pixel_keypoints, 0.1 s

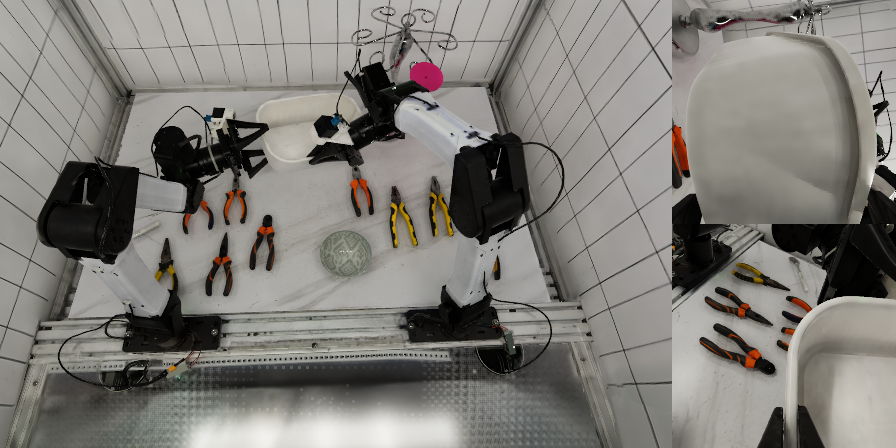R -45 -138 789, -86 40 30, -35 -91 21, 7. L -151 -176 809, 93 -34 14, 1 -35 -93, 92. Camera 845, 1 -47 -88

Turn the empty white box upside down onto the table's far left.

R529361499480408501477395499 L377400503428358530433386482
